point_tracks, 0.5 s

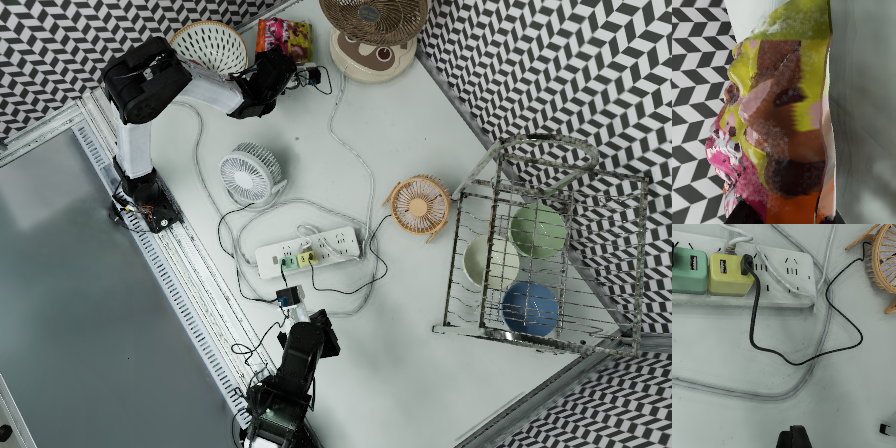R -30 180 910, 24 -43 87, 90 -25 -36, 0. L -145 -414 1146, 8 -76 64, -6 64 77, 30. Camera 1089, 0 -20 -98
0: (302.3, 357.7, 0.805)
1: (316.2, 317.0, 0.913)
2: (325.2, 315.2, 0.906)
10: (268.6, 83.4, 1.069)
11: (277.2, 64.8, 1.166)
12: (276.5, 46.2, 1.127)

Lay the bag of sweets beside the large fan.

10: (269.7, 84.3, 1.079)
11: (277.8, 64.9, 1.174)
12: (277.3, 47.8, 1.138)
